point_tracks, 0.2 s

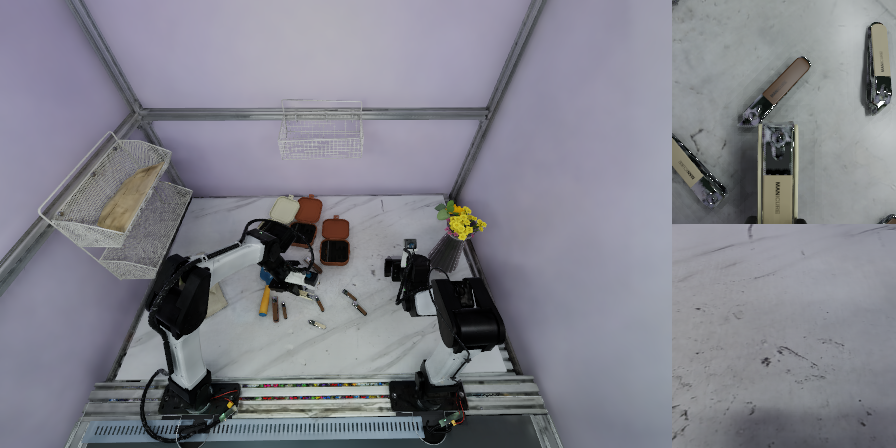R 234 122 980, 4 -39 92, 100 -1 -4, 94. L -121 211 898, 40 70 59, -33 71 -62, 17. Camera 883, 0 -63 -78
0: (410.8, 278.8, 0.869)
1: (387.1, 259.1, 0.982)
2: (420.3, 259.1, 0.977)
10: (278.0, 267.3, 0.828)
11: (295.4, 295.4, 0.887)
12: (300.2, 285.5, 0.909)

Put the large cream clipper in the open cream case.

10: (271.6, 257.0, 0.834)
11: (291.8, 280.0, 0.907)
12: (293.0, 274.5, 0.920)
